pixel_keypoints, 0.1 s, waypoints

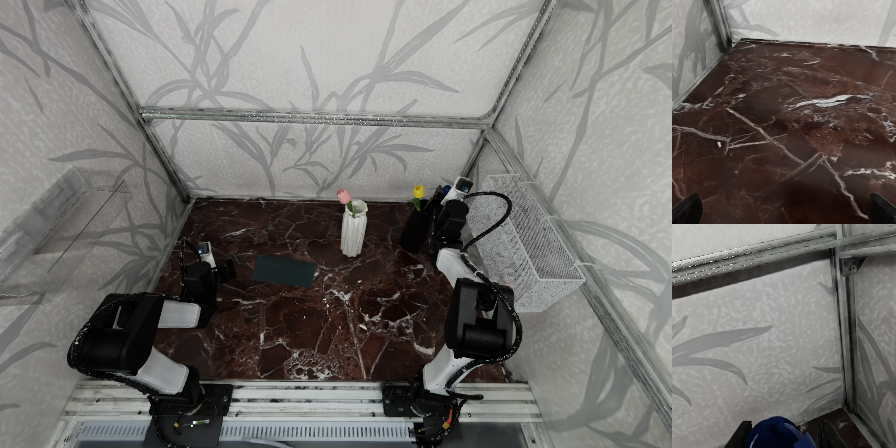R 344 -103 848, 28 -74 62, 93 36 1, 37. L -409 122 900, -25 -47 84, 97 -14 21, 93. Camera 865, 3 -63 -78

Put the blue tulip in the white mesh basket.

R607492500603448500614454500 L373590500
